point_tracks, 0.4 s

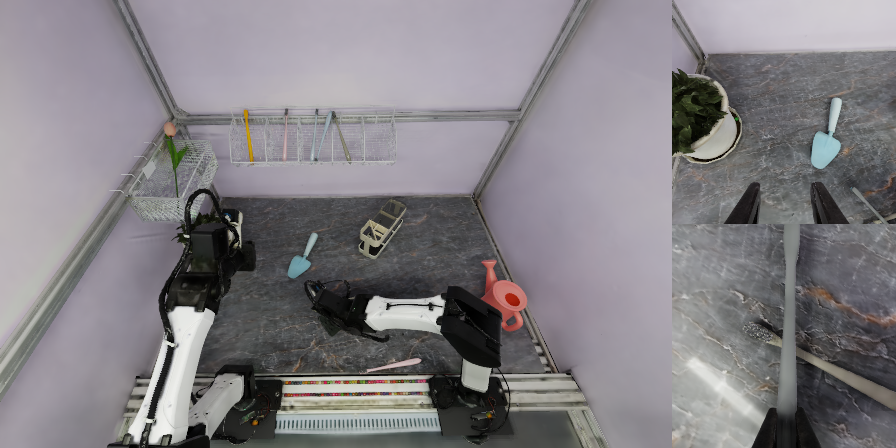R -17 284 863, -29 25 92, 76 -53 38, 13. L -241 58 726, 3 -25 97, 100 2 -2, 35. Camera 884, 0 -63 -78
0: (342.4, 316.8, 0.752)
1: (326.5, 318.0, 0.856)
2: (334.7, 311.1, 0.869)
10: (226.0, 263.5, 0.610)
11: (255.1, 246.3, 0.726)
12: (234.5, 245.8, 0.727)

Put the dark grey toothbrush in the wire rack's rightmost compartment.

0: (340.7, 312.4, 0.736)
1: (323.3, 312.0, 0.840)
2: (330.5, 306.2, 0.851)
10: (226.0, 263.5, 0.610)
11: (255.3, 246.2, 0.725)
12: (234.2, 245.7, 0.727)
